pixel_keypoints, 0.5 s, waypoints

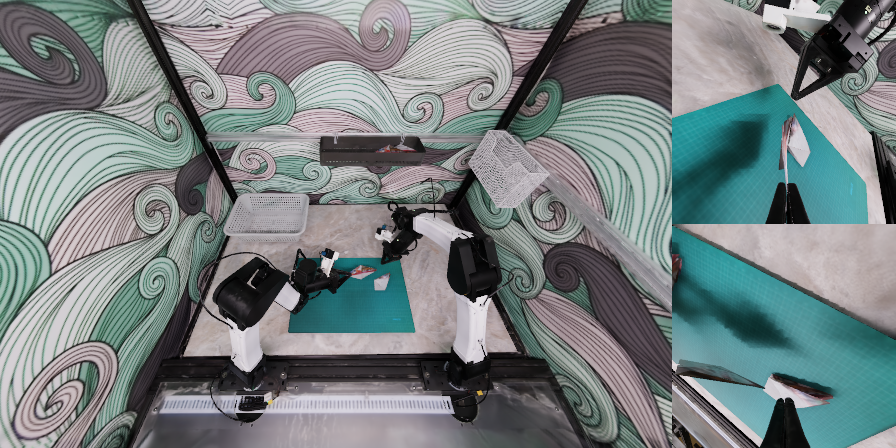R 190 151 832, -43 71 56, 82 5 57, 0. L 45 193 787, 89 -10 44, 45 12 -88, 1. Camera 800, 0 -65 -76

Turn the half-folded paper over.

R565527500545557496550556504 L483587499512578509512574487
